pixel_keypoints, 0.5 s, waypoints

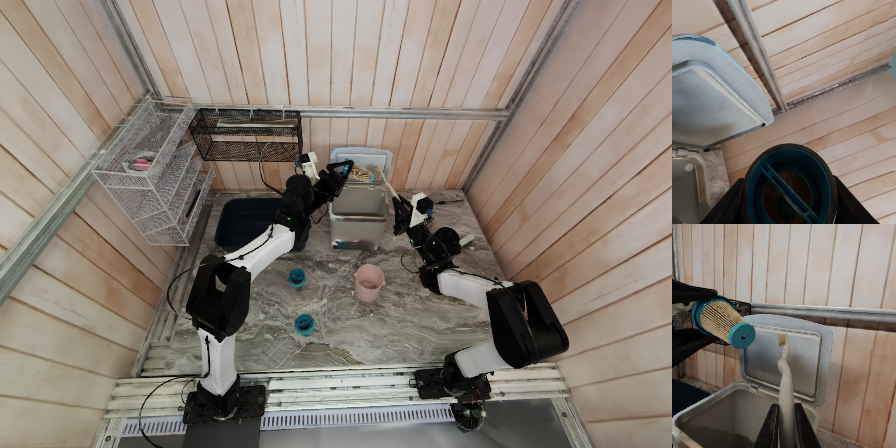R 178 -69 785, -44 -84 32, 89 -37 26, 9. L 31 -155 775, 68 -65 33, 16 -31 -94, 56. Camera 865, 3 -62 -79

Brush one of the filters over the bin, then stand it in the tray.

R572529521551476513552477525 L487469546515427579517440517
